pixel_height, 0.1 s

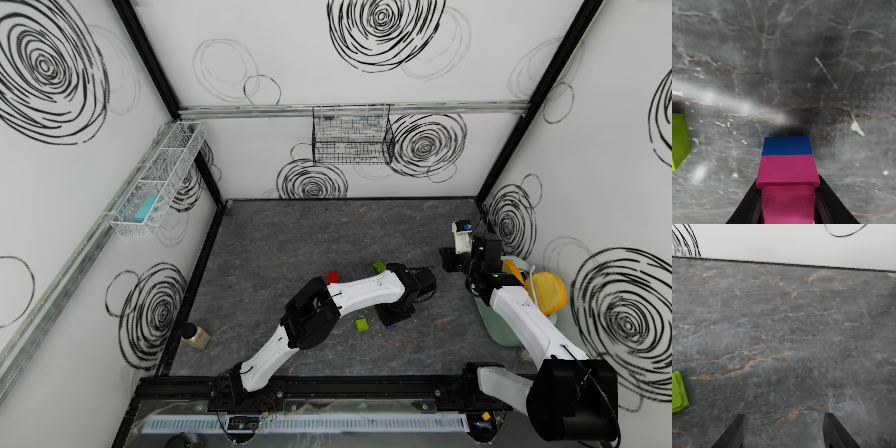R 347 714 487, -8 58 81, 99 -1 10, 50. L 162 845 320, 1 100 0, 93 -1 37, 30. Camera 885, -1 77 64, 100 1 0

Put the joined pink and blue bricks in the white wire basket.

R445252166495496500501 L390316064500500500470
